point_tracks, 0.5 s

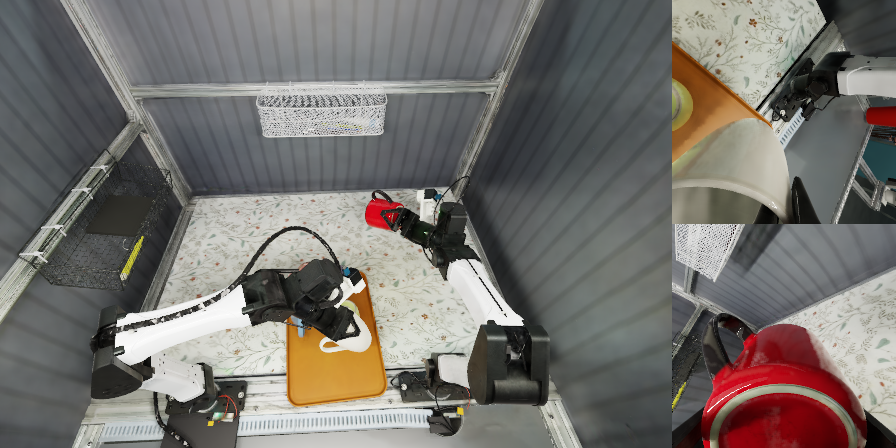R 163 -15 815, -64 -37 68, 62 28 73, 84. L 38 238 635, 68 53 51, 57 6 -82, 7. Camera 874, -1 -64 -77
0: (428.7, 235.2, 0.734)
1: (383.8, 213.1, 0.776)
2: (400.9, 223.8, 0.853)
10: (314.8, 310.0, 0.574)
11: (356.9, 332.6, 0.624)
12: (349.3, 328.1, 0.646)

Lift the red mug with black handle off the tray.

0: (428.2, 238.9, 0.738)
1: (387.1, 216.1, 0.782)
2: (397.0, 219.0, 0.832)
10: (307.2, 358.7, 0.561)
11: (322.8, 370.5, 0.654)
12: (317.9, 363.0, 0.665)
